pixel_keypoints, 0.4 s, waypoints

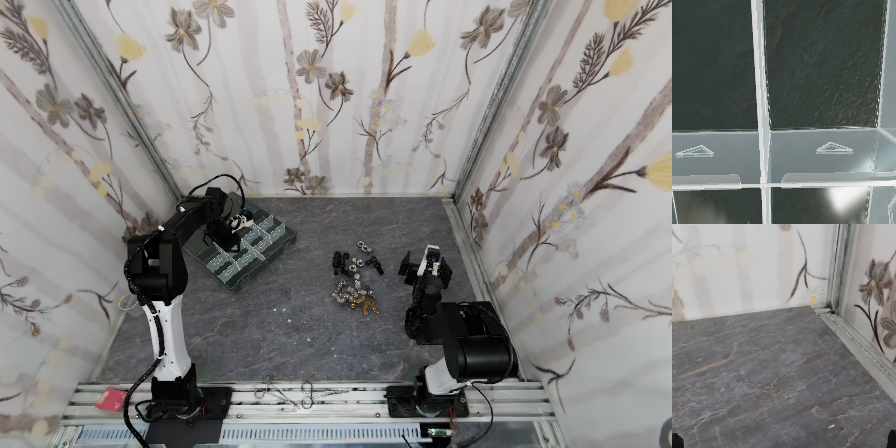R 273 106 897, 26 -65 72, 97 20 -17, 93. L -353 81 1016, 13 54 83, 76 48 -43, 31. Camera 887, 0 -64 -77

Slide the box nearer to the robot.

L382511506402541509394532504
